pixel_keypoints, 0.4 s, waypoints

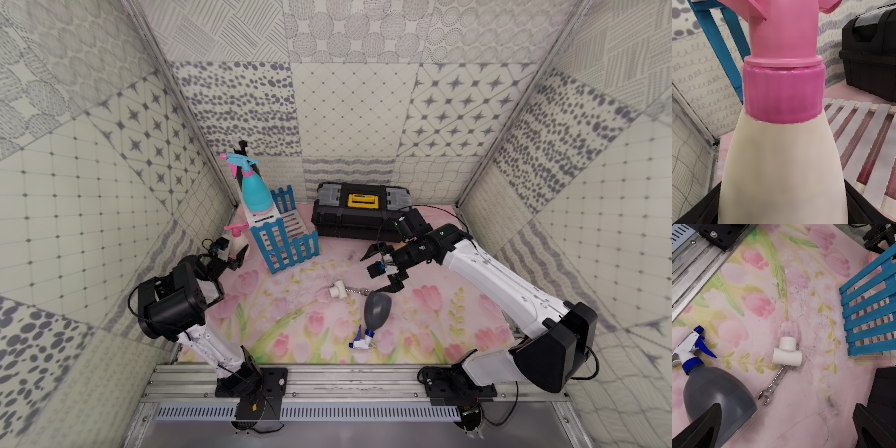R 106 148 636, -69 50 52, -40 -86 31, 93. L -376 73 819, 33 -67 67, 89 45 2, 69. Camera 801, 0 -64 -77

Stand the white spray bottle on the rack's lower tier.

R567558490550615501525563500 L391548548421521545403508545
